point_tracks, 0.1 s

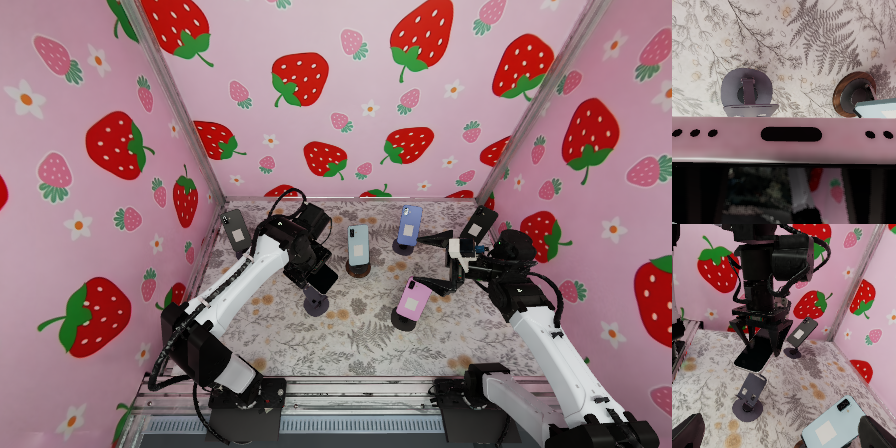R 201 82 640, -97 -14 19, 21 -88 42, 96. L -64 128 757, 15 44 89, 63 -73 26, 71. Camera 888, 0 -63 -77
0: (476.3, 267.8, 0.617)
1: (419.7, 283.0, 0.615)
2: (423.4, 236.9, 0.664)
10: (302.0, 255.8, 0.650)
11: (323.7, 257.7, 0.768)
12: (302.2, 283.1, 0.745)

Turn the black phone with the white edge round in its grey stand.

0: (469.9, 265.8, 0.616)
1: (413.4, 279.8, 0.609)
2: (419.7, 231.3, 0.645)
10: (298.7, 249.7, 0.621)
11: (332.8, 251.8, 0.721)
12: (315.5, 277.0, 0.714)
